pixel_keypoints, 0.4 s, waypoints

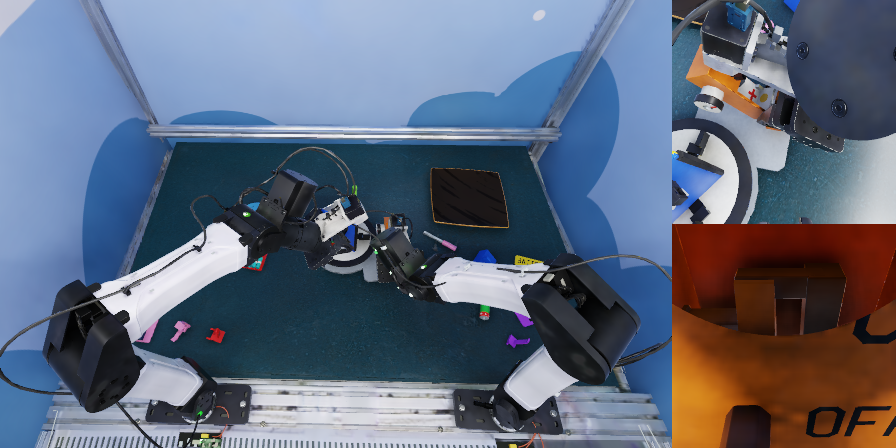R 138 80 894, -2 -14 99, 100 -8 1, 39. L 19 42 747, 71 20 68, 30 79 -54, 9. Camera 847, 0 -57 -82

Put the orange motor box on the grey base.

R565541507546554503566552504 L463515500513542498507520502
